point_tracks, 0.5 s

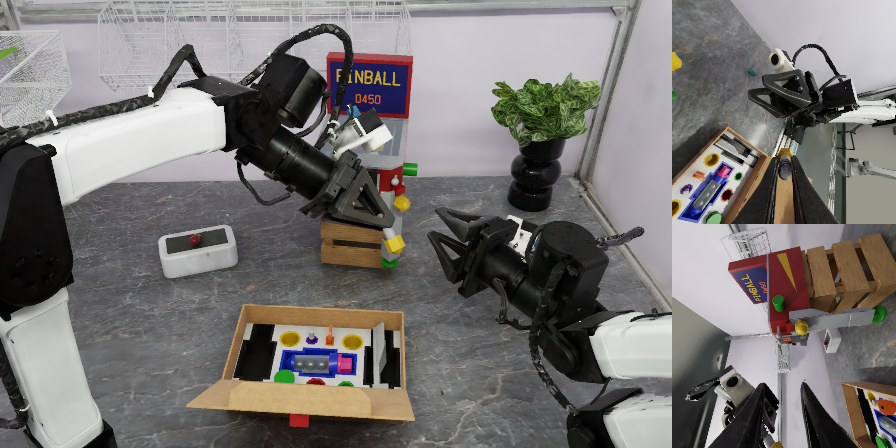R 144 2 782, -62 -52 59, -18 82 55, 38. L 55 -6 713, 82 53 23, 36 -16 -92, 12. Camera 678, 0 -81 -58
0: (512.3, 276.4, 0.712)
1: (447.8, 207.7, 0.766)
2: (436.0, 242.7, 0.798)
10: (299.4, 166.1, 0.685)
11: (385.7, 217.2, 0.698)
12: (374.7, 221.4, 0.727)

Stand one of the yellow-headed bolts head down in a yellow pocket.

0: (479.0, 256.0, 0.770)
1: (418.8, 197.8, 0.830)
2: (415.5, 232.0, 0.866)
10: (266.0, 197.7, 0.697)
11: (340.1, 252.4, 0.739)
12: (333.6, 249.7, 0.757)
